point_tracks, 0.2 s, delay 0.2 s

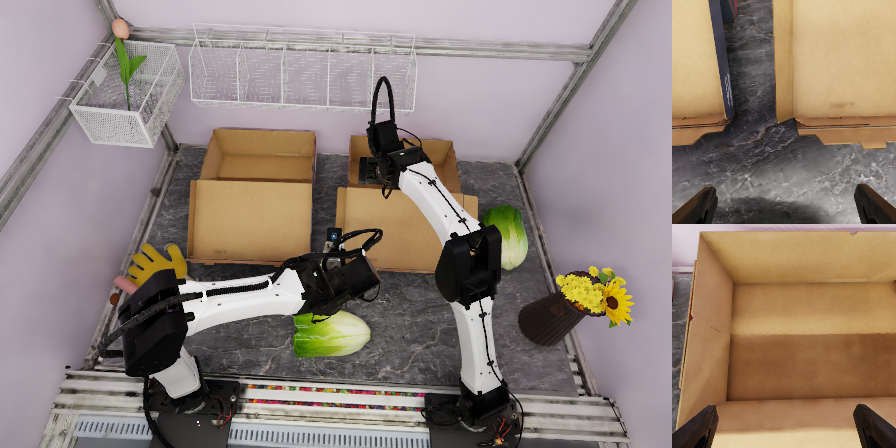R 128 -133 988, 4 -7 100, 100 6 -3, 91. L -3 113 854, 6 -12 99, 100 6 -5, 92. Camera 908, 2 -55 -83
0: (388.9, 170.5, 0.868)
1: (363.3, 172.7, 0.989)
2: (405.3, 175.2, 0.986)
10: (330.6, 288.4, 0.735)
11: (358.8, 274.6, 0.851)
12: (310.5, 271.3, 0.857)

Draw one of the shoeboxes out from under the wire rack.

0: (393.0, 166.1, 0.880)
1: (366.0, 169.2, 1.000)
2: (407.4, 171.3, 0.999)
10: (340.8, 291.7, 0.736)
11: (365.6, 276.9, 0.854)
12: (317.2, 273.9, 0.855)
